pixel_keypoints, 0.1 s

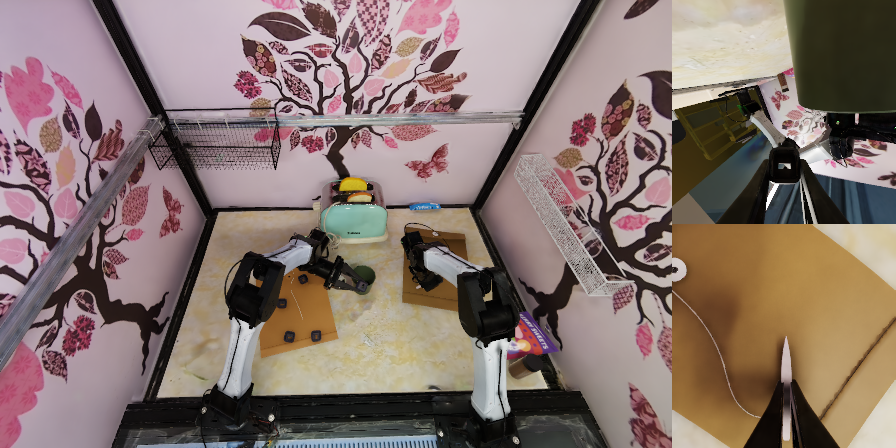R 324 201 996, 39 45 80, 43 68 -59, 9. L 64 181 856, 91 39 -15, 42 -85 33, 30. Camera 907, 0 -65 -76

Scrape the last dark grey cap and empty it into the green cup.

R593552451591567458594574464 L480566481519582469515600494
